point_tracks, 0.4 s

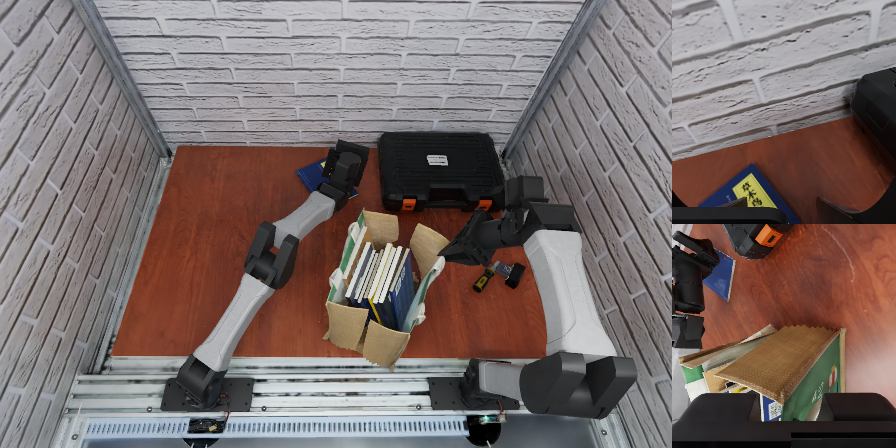R 234 69 785, -47 16 87, 67 70 23, 11. L 18 -176 1157, 6 -63 78, 96 24 12, 66. Camera 928, 1 -54 -84
0: (490.7, 250.5, 0.681)
1: (439.9, 250.8, 0.782)
2: (448.7, 260.7, 0.789)
10: (339.6, 189.5, 1.064)
11: (354.5, 172.2, 1.162)
12: (328.5, 165.2, 1.152)

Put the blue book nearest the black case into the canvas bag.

0: (490.1, 249.8, 0.683)
1: (441.4, 252.6, 0.785)
2: (446.9, 259.0, 0.790)
10: (339.6, 191.9, 1.075)
11: (354.3, 174.5, 1.173)
12: (328.6, 167.5, 1.162)
